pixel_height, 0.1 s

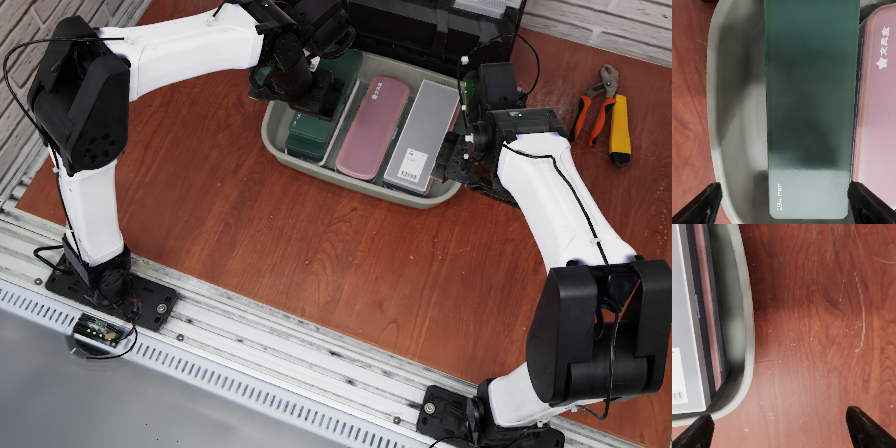R 219 767 417, 14 95 29, 92 -1 -40, 87. L -55 789 575, 9 96 28, 93 1 -36, 87. Camera 898, 0 91 41, 100 0 0

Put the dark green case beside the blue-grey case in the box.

R483180131500500500501 L297099131502501498501
